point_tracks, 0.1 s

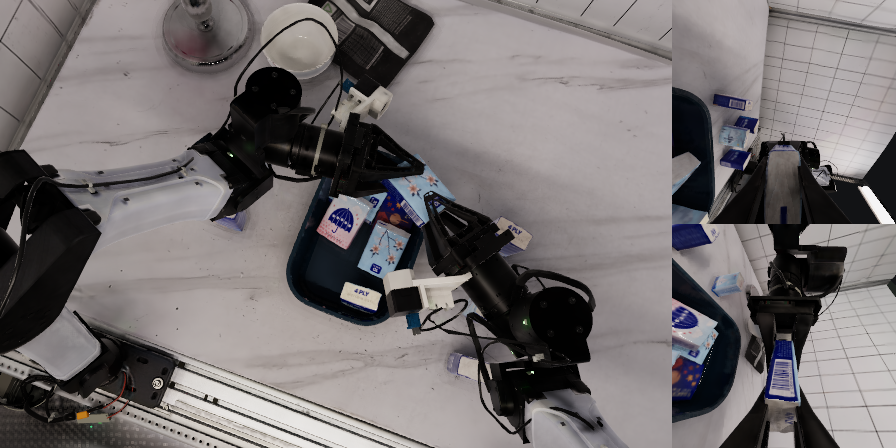R 111 -22 590, -57 -79 23, 12 -36 -92, 17. L 88 -61 602, 97 23 5, 13 -36 -92, 26. Camera 751, 0 -22 -98
0: (495.7, 289.1, 0.562)
1: (425.5, 211.8, 0.607)
2: (434.9, 199.2, 0.572)
10: (312.2, 149.6, 0.596)
11: (414.7, 164.7, 0.581)
12: (404.5, 181.9, 0.623)

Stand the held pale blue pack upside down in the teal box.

0: (496.0, 289.4, 0.562)
1: (426.0, 211.7, 0.606)
2: (434.4, 200.5, 0.575)
10: (312.2, 149.6, 0.596)
11: (416.4, 161.9, 0.574)
12: (403.1, 184.3, 0.629)
